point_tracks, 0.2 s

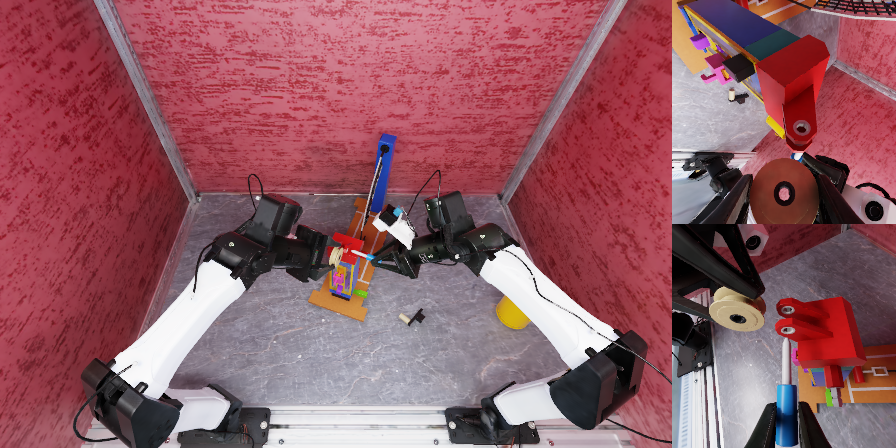R 95 79 736, -80 25 54, 35 -55 76, 13. L -9 68 717, 69 12 71, 27 -96 -10, 44. Camera 893, 1 -64 -77
0: (429.8, 248.4, 0.670)
1: (376.5, 264.4, 0.723)
2: (380.3, 254.9, 0.748)
10: (287.9, 252.0, 0.631)
11: (335.8, 241.4, 0.713)
12: (327.8, 269.2, 0.720)

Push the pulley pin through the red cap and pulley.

0: (429.8, 248.4, 0.670)
1: (377.3, 262.4, 0.728)
2: (379.5, 256.8, 0.743)
10: (287.4, 251.3, 0.637)
11: (332.0, 250.1, 0.722)
12: (329.7, 258.8, 0.724)
